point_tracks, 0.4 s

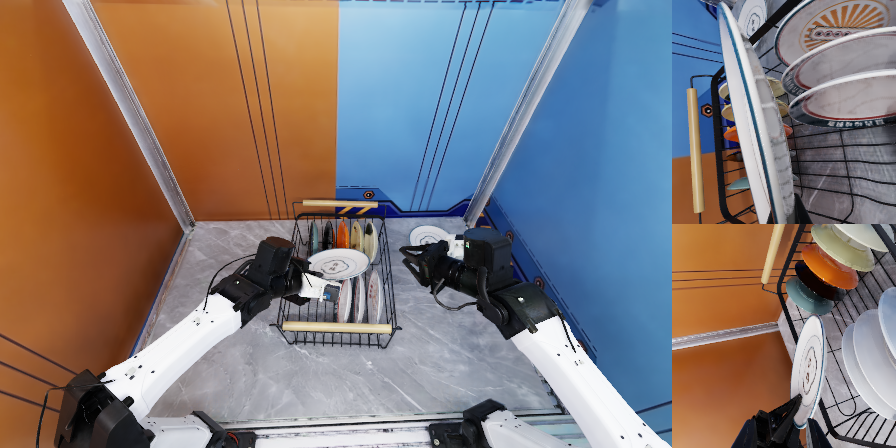R 162 74 651, -59 -20 78, 28 86 43, 26. L -46 132 726, 57 3 82, -16 98 7, 5. Camera 852, 1 -70 -71
0: (455.9, 274.2, 0.557)
1: (405.7, 248.1, 0.641)
2: (409.1, 264.5, 0.661)
10: (284.0, 282.5, 0.627)
11: (317.1, 281.0, 0.727)
12: (318.7, 271.3, 0.725)

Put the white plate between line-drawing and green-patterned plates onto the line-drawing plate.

0: (442.3, 284.3, 0.559)
1: (390.0, 261.7, 0.638)
2: (394.9, 278.0, 0.657)
10: (281.9, 273.0, 0.615)
11: (321.9, 266.2, 0.703)
12: (324.6, 259.9, 0.695)
